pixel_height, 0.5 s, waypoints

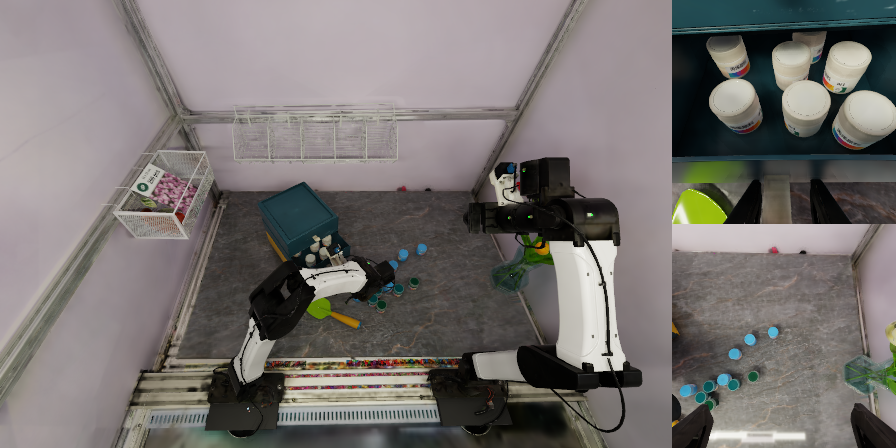R 363 501 421, -1 77 64, 100 0 2, 89. L -8 791 443, -49 57 66, 82 4 57, 34. Camera 891, 1 78 62, 100 -1 0

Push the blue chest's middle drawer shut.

R486218390500500500500 L319250125522500511499
